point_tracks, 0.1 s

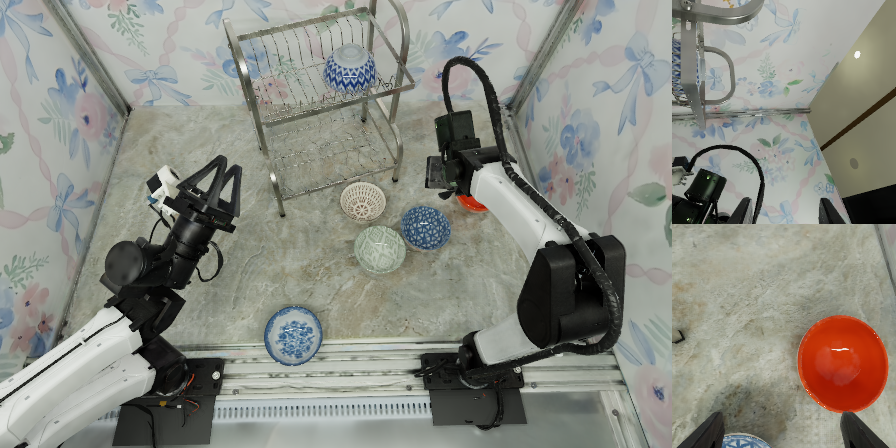R 259 -109 842, 23 -8 97, 97 7 -23, 69. L -166 -85 579, 46 -89 3, -31 -20 -93, 37. Camera 836, 1 -48 -88
0: (456.7, 172.4, 0.725)
1: (432.1, 174.1, 0.852)
2: (473.7, 175.8, 0.831)
10: (189.4, 238.2, 0.574)
11: (215.5, 161.8, 0.552)
12: (237.2, 174.3, 0.605)

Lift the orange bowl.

0: (458.4, 176.7, 0.740)
1: (437.7, 178.9, 0.867)
2: (478.7, 181.8, 0.842)
10: (189.4, 238.2, 0.574)
11: (215.4, 161.7, 0.552)
12: (237.3, 174.3, 0.605)
